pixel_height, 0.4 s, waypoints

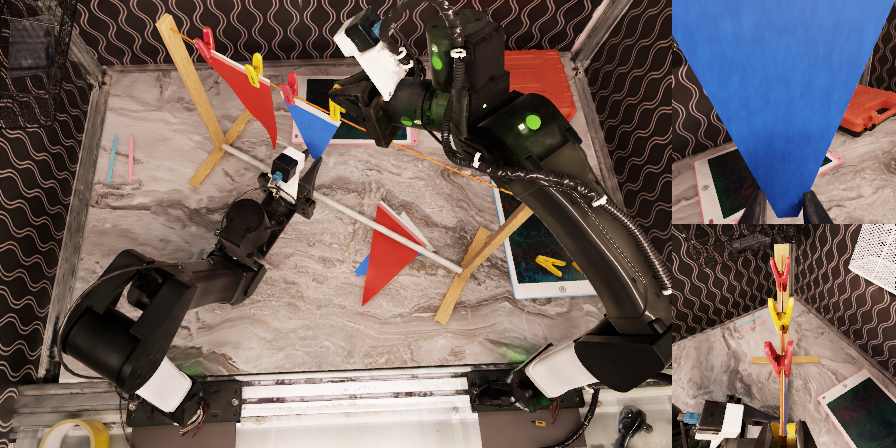R 4 482 375, -79 40 46, 51 3 86, 14. L -48 689 393, 51 -1 86, 86 5 -51, 23. Camera 866, -1 93 37, 100 1 0

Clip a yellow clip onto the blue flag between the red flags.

R338087398505500505486 L311160177500500500494
